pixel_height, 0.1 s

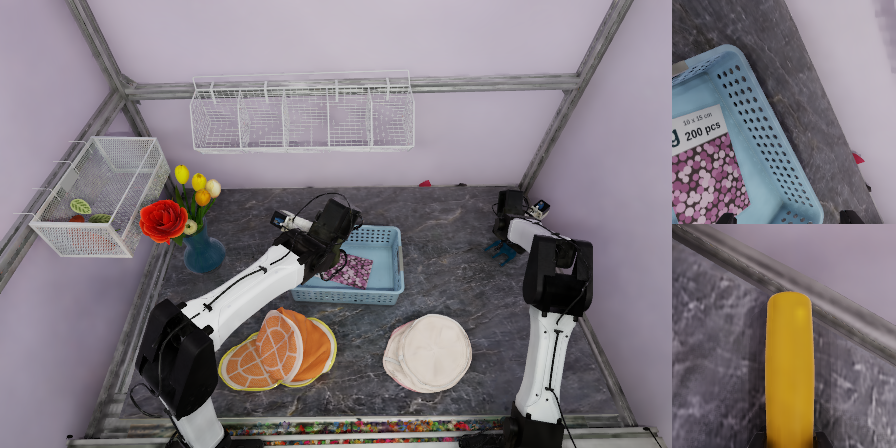R 537 877 649, 60 71 37, 54 -2 -84, 19. L -35 669 521, -5 62 78, 44 -69 58, 50. Camera 892, -1 78 63, 100 1 0

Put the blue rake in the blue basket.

R517229070501485500481 L311225251516505519501
